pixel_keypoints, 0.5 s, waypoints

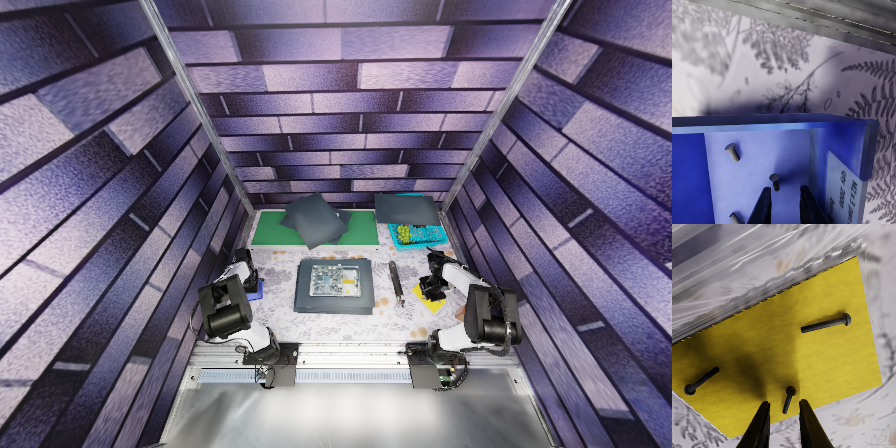R 393 315 884, 2 68 74, 21 72 -67, 21. L -384 288 923, -22 55 80, -20 -83 52, 20. Camera 920, -2 -63 -78

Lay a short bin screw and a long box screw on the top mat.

R596592514587607504590613519 L414585511417595503417602514
